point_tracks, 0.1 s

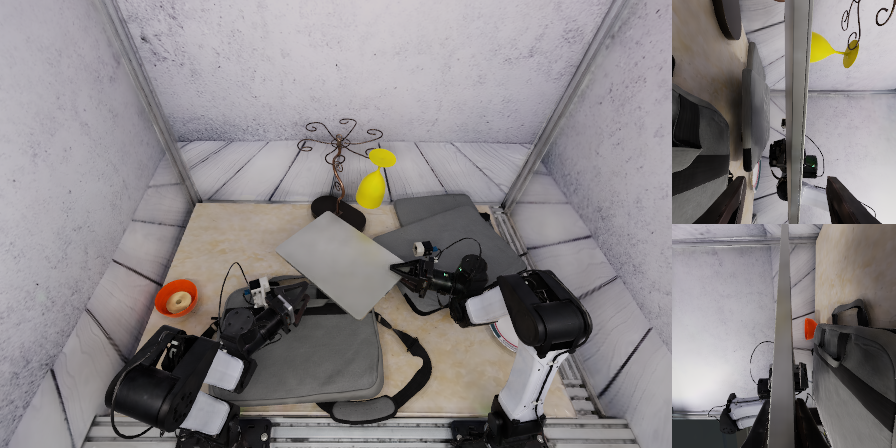R 153 120 854, -97 -21 16, -3 69 73, 13. L -80 170 812, 69 -53 50, 1 -68 -73, 54. Camera 876, 1 -66 -75
0: (441.8, 281.2, 0.834)
1: (395.9, 266.5, 0.841)
2: (393.9, 274.0, 0.866)
10: (265.2, 325.8, 0.753)
11: (302.9, 284.7, 0.785)
12: (304.8, 300.5, 0.840)

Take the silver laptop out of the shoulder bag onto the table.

0: (441.8, 281.2, 0.834)
1: (395.5, 268.1, 0.846)
2: (394.3, 272.5, 0.861)
10: (265.7, 324.9, 0.753)
11: (303.4, 283.8, 0.785)
12: (305.3, 299.7, 0.840)
